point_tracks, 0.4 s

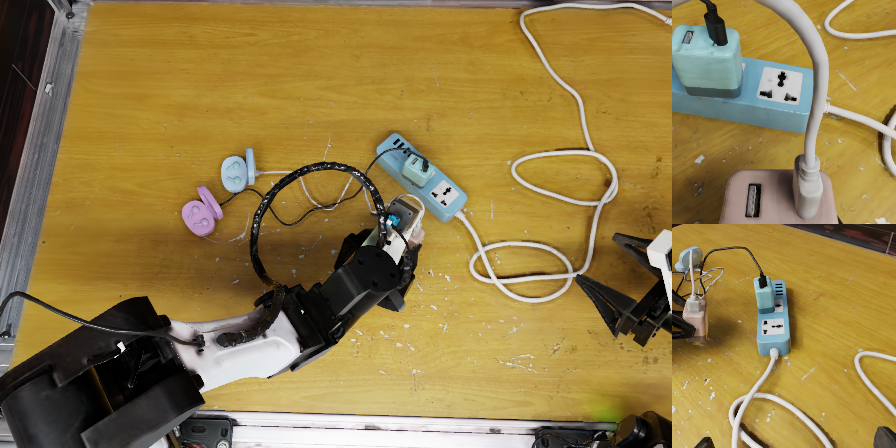R 326 46 653, -64 -54 55, 73 -64 23, 73. L 93 27 758, 55 -45 70, 80 53 -29, 40. Camera 793, -1 -33 -95
0: (705.8, 325.7, 0.587)
1: (580.9, 287.8, 0.643)
2: (628.5, 237.4, 0.664)
10: (357.1, 288.2, 0.674)
11: (419.9, 254.8, 0.750)
12: (384.4, 231.5, 0.767)

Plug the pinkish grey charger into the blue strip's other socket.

0: (705.9, 325.6, 0.587)
1: (581.1, 287.7, 0.642)
2: (628.5, 237.4, 0.663)
10: (347.7, 278.3, 0.684)
11: (418.6, 241.3, 0.741)
12: (392.8, 216.9, 0.753)
